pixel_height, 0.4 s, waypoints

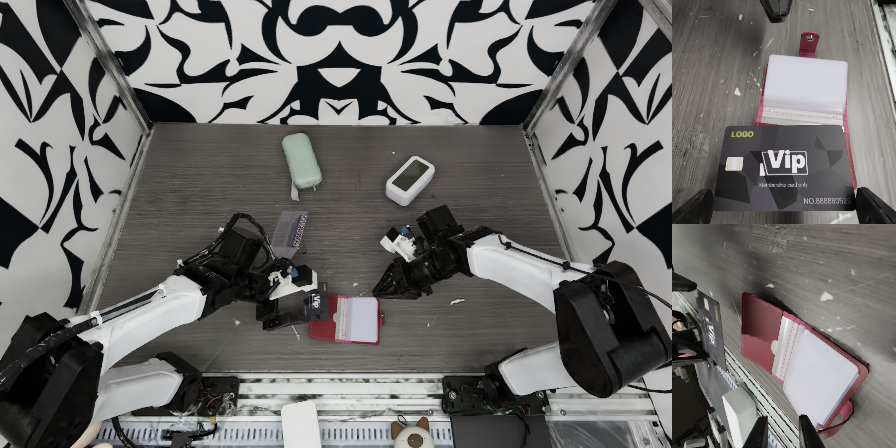R 101 757 284, -73 67 -15, 66 74 14, 18. L -65 760 269, 75 66 4, 6 -1 -100, 84. Camera 839, 1 86 51, 100 -1 0

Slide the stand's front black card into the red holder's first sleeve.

R383295081498500499501 L301300078500500500496
